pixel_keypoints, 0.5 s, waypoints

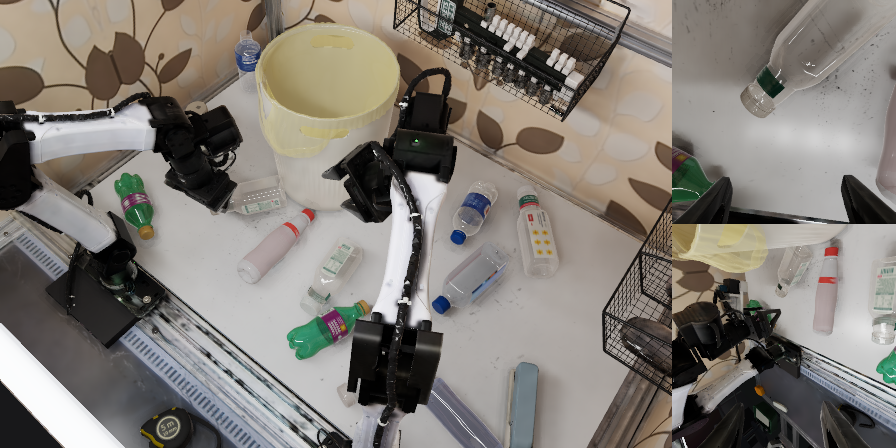R 5 -55 939, -60 6 80, 50 80 32, 50. L -248 -50 1189, 4 42 90, 85 46 -26, 73. Camera 1065, 0 -57 -82

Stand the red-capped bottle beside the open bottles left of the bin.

R556449502496434506503498483 L382423473413503458377475467
